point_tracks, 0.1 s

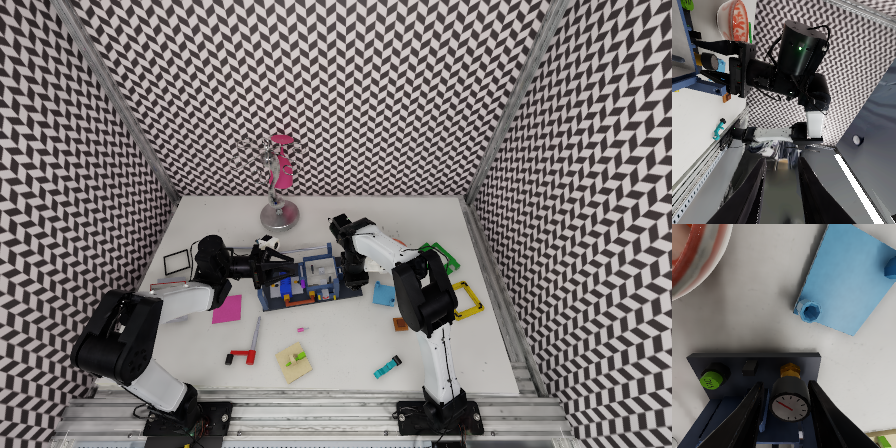R 53 172 944, 0 62 78, 16 77 -61, 47. L -117 108 774, 100 -1 -1, -1 -82 -58, 32. Camera 880, -1 -63 -77
0: (355.0, 259.2, 0.849)
1: (351.1, 270.4, 0.964)
2: (355.3, 289.8, 0.923)
10: (242.1, 267.0, 0.775)
11: (288.5, 259.0, 0.759)
12: (290.6, 274.3, 0.789)

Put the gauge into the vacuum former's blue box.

0: (355.9, 258.1, 0.838)
1: (352.0, 269.4, 0.953)
2: (356.3, 289.1, 0.912)
10: (242.3, 266.9, 0.775)
11: (288.7, 258.9, 0.759)
12: (290.7, 274.2, 0.789)
